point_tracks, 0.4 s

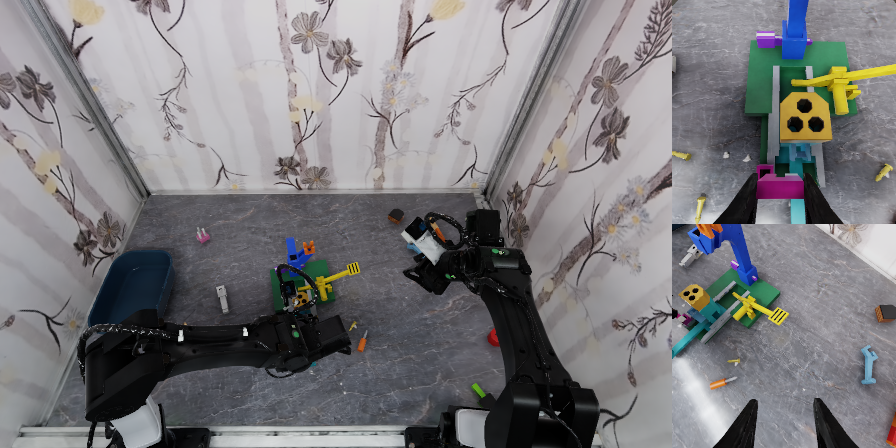R 173 94 809, -54 10 84, 64 -60 48, 38. L -93 230 858, -12 -6 99, 98 -19 11, 29. Camera 903, 0 -64 -77
0: (459.2, 266.5, 0.709)
1: (407.3, 275.6, 0.795)
2: (421.4, 258.3, 0.823)
10: (297.1, 342.2, 0.739)
11: (306.7, 320.5, 0.861)
12: (285.7, 325.1, 0.855)

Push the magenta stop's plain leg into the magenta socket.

0: (459.1, 266.4, 0.709)
1: (407.2, 275.7, 0.795)
2: (421.6, 258.2, 0.823)
10: (295.3, 347.6, 0.752)
11: (297.1, 325.7, 0.872)
12: (288.8, 327.6, 0.869)
